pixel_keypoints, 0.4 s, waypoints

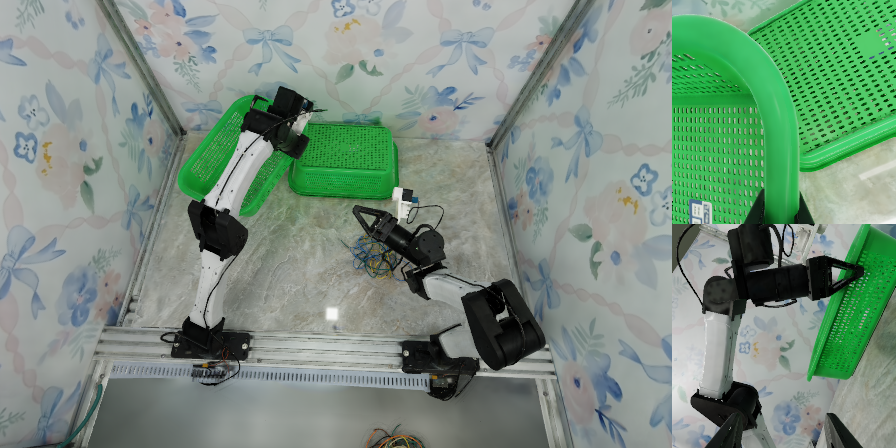R 55 -30 842, -82 -57 6, 3 6 100, 50. L -119 -226 988, 10 -7 99, 86 50 -5, 15. Camera 998, 2 -46 -89

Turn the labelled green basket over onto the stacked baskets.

R548502491509454489509462498 L485392357509398361503392365
